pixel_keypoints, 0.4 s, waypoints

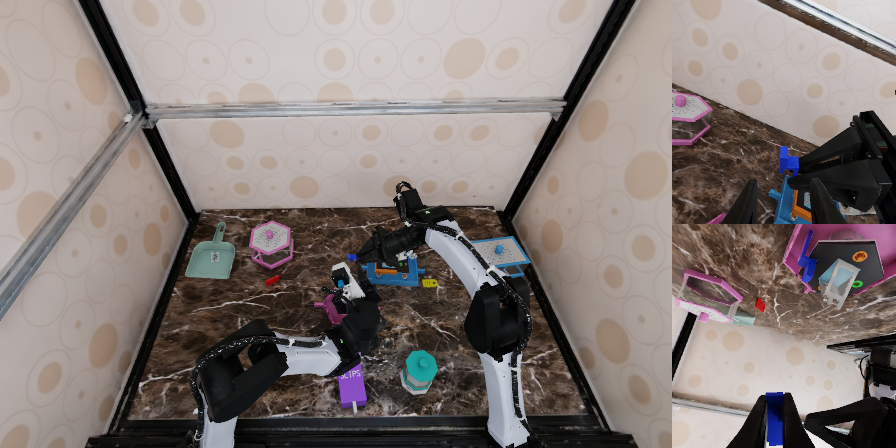R 65 91 893, -80 42 43, 21 86 -46, 11. L 40 114 838, -13 -74 66, 91 -35 -22, 35. Camera 907, -1 -67 -74

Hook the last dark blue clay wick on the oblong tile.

R564524500523545498526557502 L521618528525549524503560525
